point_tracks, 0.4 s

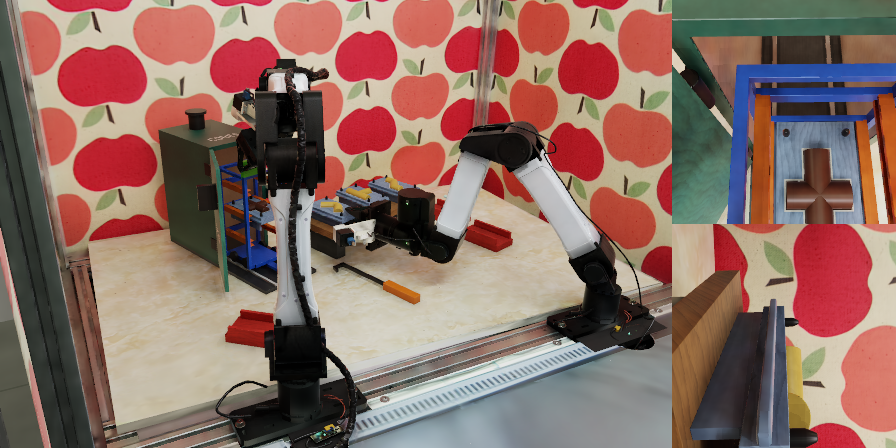R 34 -20 1394, -71 -28 65, 0 -92 -40, 23. L -169 -120 1247, -49 46 74, 71 -28 65, 46. Camera 632, 0 -92 -40
0: (392.2, 230.6, 1.317)
1: (351.0, 223.9, 1.403)
2: (351.2, 206.3, 1.386)
10: (277.1, 129.7, 1.158)
11: (264.6, 160.5, 1.268)
12: (238.3, 167.5, 1.225)

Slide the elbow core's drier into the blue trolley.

0: (392.6, 232.0, 1.318)
1: (351.5, 222.7, 1.402)
2: (351.6, 210.1, 1.390)
10: (278.3, 130.0, 1.155)
11: (262.8, 161.6, 1.260)
12: (242.8, 167.1, 1.228)
